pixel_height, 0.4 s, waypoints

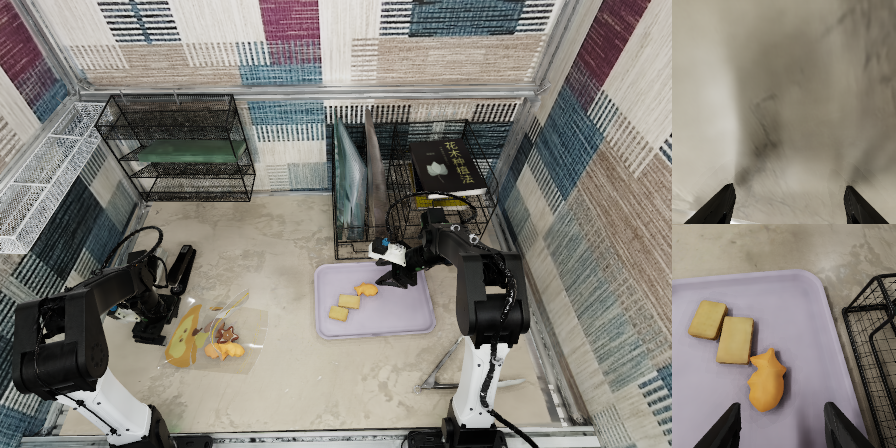R 102 829 515, -73 67 9, 9 -3 100, 54. L -443 888 391, -3 100 0, 12 1 99, 70. Camera 909, -1 77 63, 100 2 0

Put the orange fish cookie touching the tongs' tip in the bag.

R382280065495499499501 L167329021500500500501
